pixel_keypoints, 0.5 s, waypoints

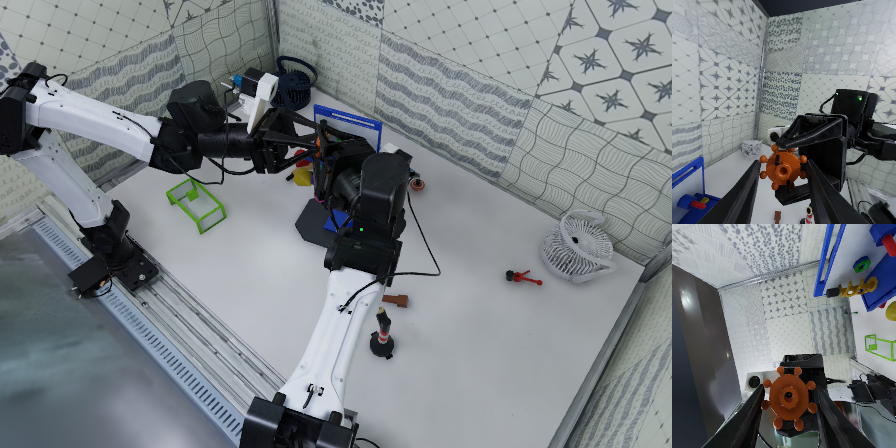R -22 -122 702, -47 -70 54, -19 67 72, 47. L -33 -130 707, 95 5 -31, -26 66 -70, 46. Camera 856, 0 -62 -79

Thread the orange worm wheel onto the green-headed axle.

R526459500488372523486390478 L411377502472397496486356509
